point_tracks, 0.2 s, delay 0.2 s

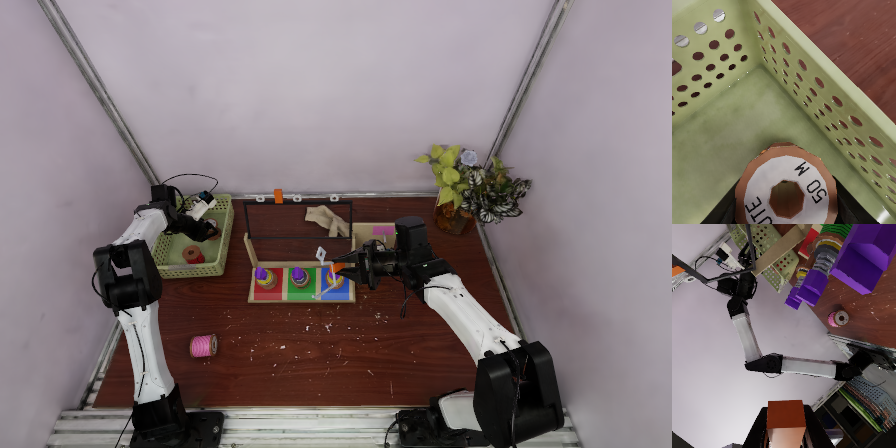R 7 97 759, -93 8 35, 15 98 16, 20. L -423 14 1083, 34 14 93, 81 46 -36, 53. Camera 900, -1 -63 -77
0: (390.0, 263.4, 0.717)
1: (337.7, 257.3, 0.756)
2: (340.2, 273.6, 0.762)
10: (180.2, 223.1, 0.971)
11: (216.0, 233.4, 1.070)
12: (201.2, 223.1, 1.096)

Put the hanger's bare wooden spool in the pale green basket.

0: (390.0, 263.3, 0.717)
1: (338.3, 261.3, 0.758)
2: (339.6, 269.5, 0.761)
10: (180.9, 224.3, 0.974)
11: (212.4, 232.4, 1.079)
12: (205.7, 227.8, 1.091)
